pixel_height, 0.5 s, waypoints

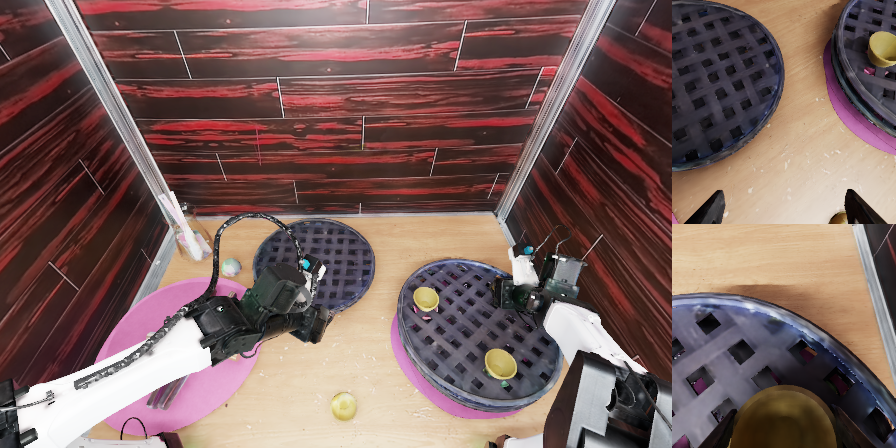R 398 678 438, 1 71 70, 100 4 -5, 58. L -60 597 342, 45 71 55, 83 -10 -55, 76. Camera 796, -2 71 70, 100 3 0

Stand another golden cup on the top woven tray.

R509287114502504496501 L315308200501500500501
